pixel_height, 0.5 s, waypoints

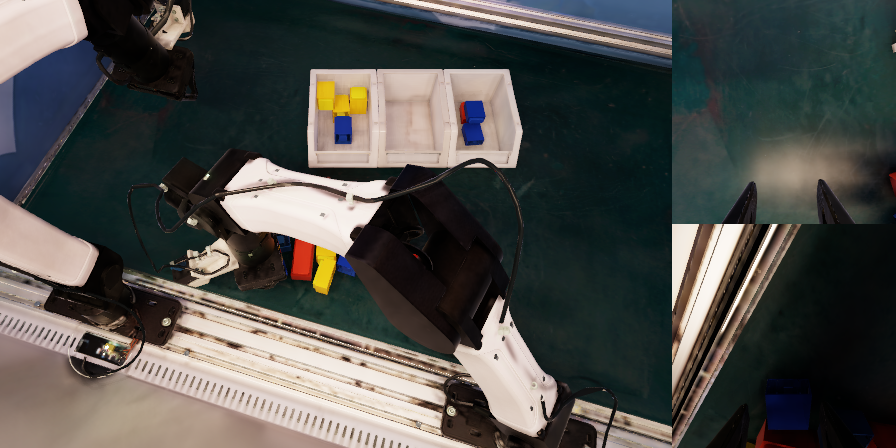R -117 665 248, 2 100 0, -28 1 96, 47. L -251 548 504, 11 94 32, 96 -1 -29, 41. Camera 699, -1 90 44, 100 1 0

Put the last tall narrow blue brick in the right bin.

R264272014501500501501 L179090151500500500499
